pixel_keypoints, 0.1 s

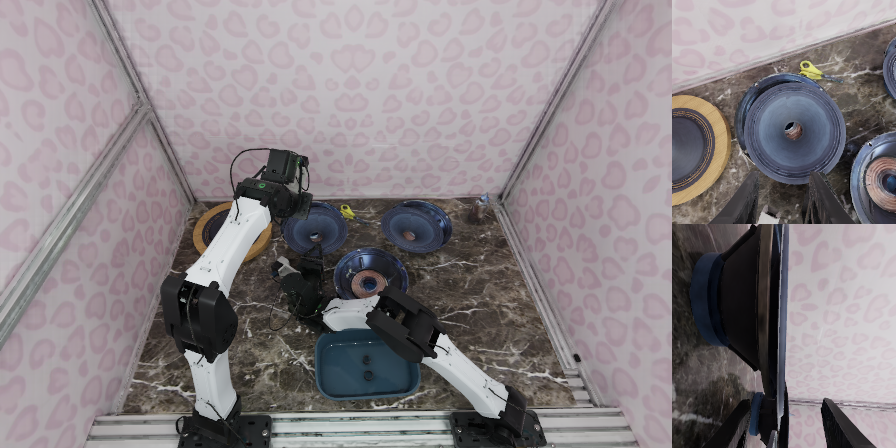R -53 87 977, 21 -71 68, -2 -69 -72, 49. L -96 -50 878, 19 2 98, 95 23 -19, 37. Camera 906, 0 -64 -77

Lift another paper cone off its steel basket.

R471595500483554497481534503 L449466500475475499453467501
